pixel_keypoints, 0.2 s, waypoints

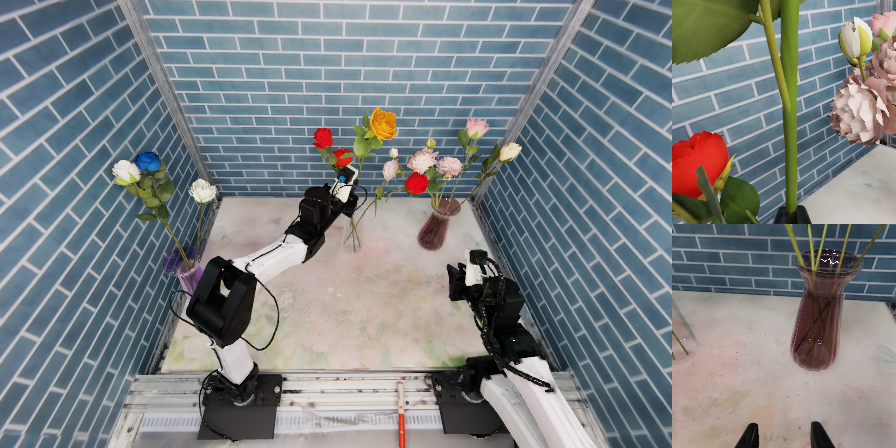R 338 124 778, -11 -52 84, 99 -8 8, 28. L 53 -118 798, 56 -66 50, 82 54 -20, 4. Camera 876, 1 -65 -76

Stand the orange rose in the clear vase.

R642613500610568499629564500 L496494527520453516516449513
